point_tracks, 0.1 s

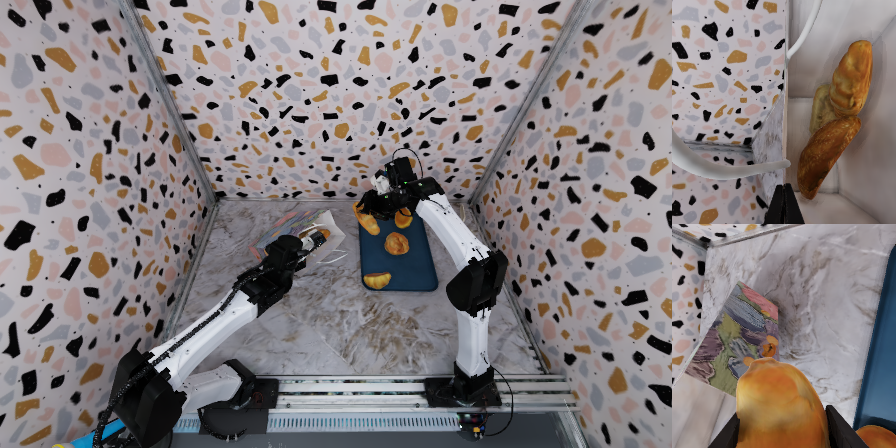R 85 -40 879, -60 20 77, 79 27 55, 48. L -133 51 799, -3 -43 90, 50 78 39, 2. Camera 896, 2 -64 -77
0: (391.7, 201.4, 0.786)
1: (354.9, 208.1, 0.861)
2: (370.8, 214.5, 0.898)
10: (284.2, 265.2, 0.691)
11: (291.9, 244.6, 0.804)
12: (287.7, 238.9, 0.795)

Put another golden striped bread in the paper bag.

0: (387.4, 205.3, 0.762)
1: (349.1, 209.2, 0.833)
2: (362.5, 219.8, 0.865)
10: (284.2, 265.2, 0.691)
11: (291.8, 244.4, 0.803)
12: (288.0, 239.1, 0.796)
